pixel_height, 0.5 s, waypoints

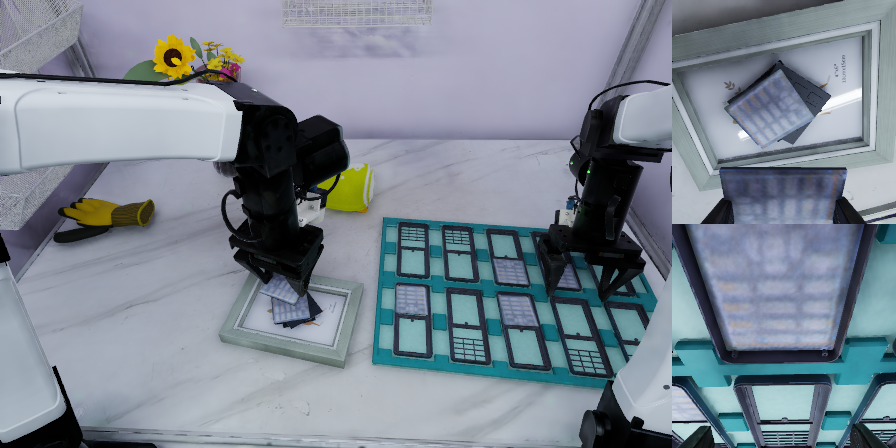R 349 512 397, -5 95 -31, 99 0 -16, 69. L -82 452 373, 1 100 -1, 91 -1 -42, 51. Camera 558, -2 68 73, 100 2 0

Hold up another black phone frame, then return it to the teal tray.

R578293047500498501501 L285281105500500500496
